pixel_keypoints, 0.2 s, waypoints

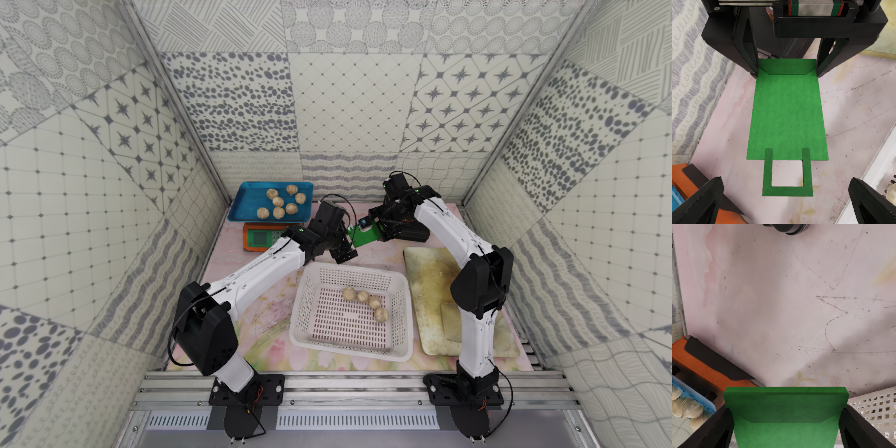R 140 19 807, -36 37 86, 40 89 -22, 73. L 36 45 728, 44 2 90, 40 89 -21, 92. Camera 799, 0 -63 -77

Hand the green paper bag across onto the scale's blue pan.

R558488500534493499544523501 L501521555523543546509495547
